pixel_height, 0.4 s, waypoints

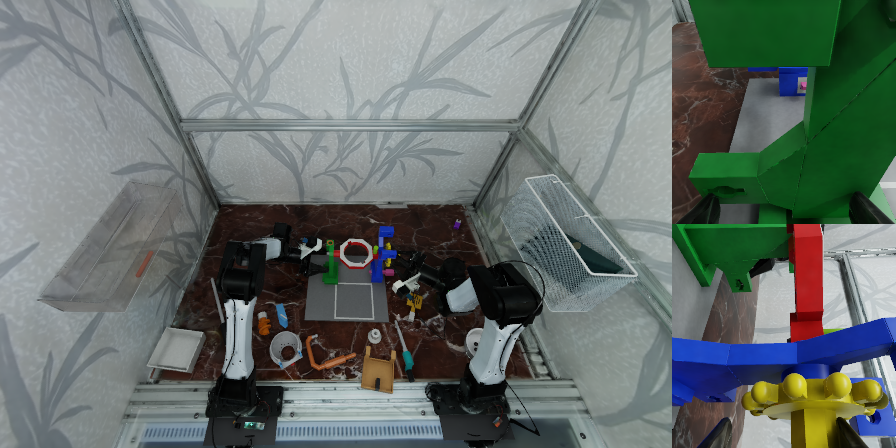R 193 770 493, -84 2 55, 1 -100 5, 58. L -35 844 532, 96 27 -3, -3 0 -100, 72. Camera 894, 0 77 64, 100 0 0

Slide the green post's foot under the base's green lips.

R395256138508501502501 L327261050501502499500
